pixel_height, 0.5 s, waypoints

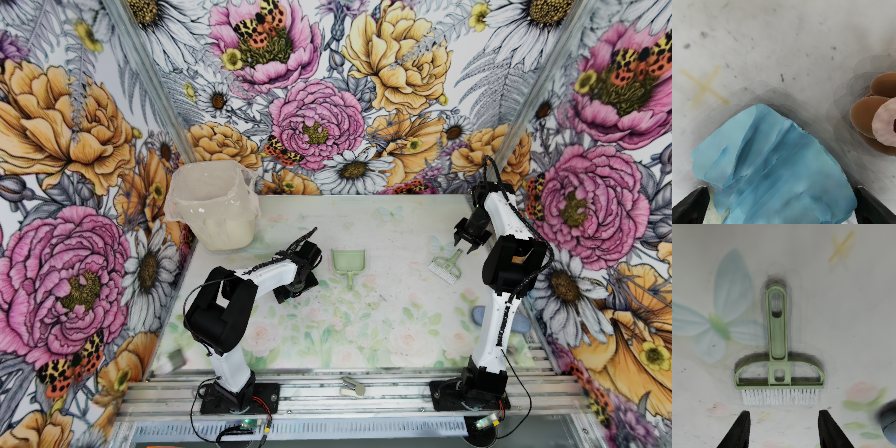R 434 794 554, -7 100 -7, 71 0 -70, 41. L -138 867 434, -17 95 25, 86 2 51, 93. Camera 884, 0 77 64, 100 0 0

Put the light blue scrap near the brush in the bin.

R463247090500500500501 L295288015501500500437
